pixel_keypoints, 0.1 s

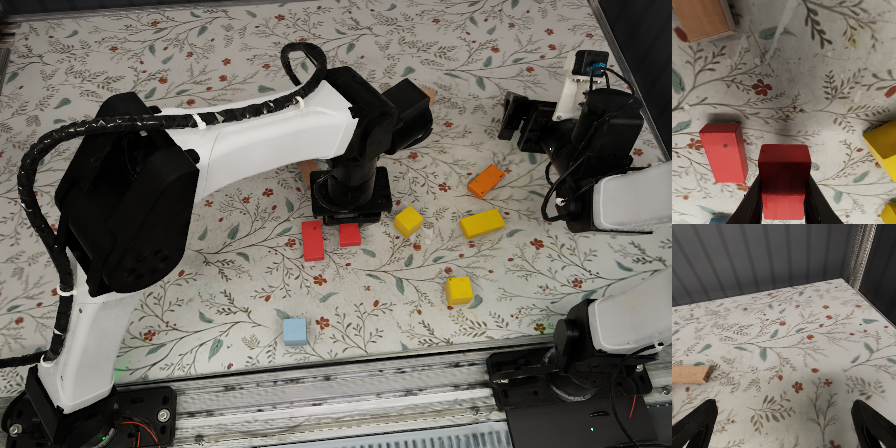R 308 -181 781, -3 -68 74, 99 7 10, 96. L 18 -3 745, -1 47 88, 100 -7 5, 29. Camera 708, 0 -47 -88

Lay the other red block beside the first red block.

R733388500668315500741326500 L515432503527499502499502503
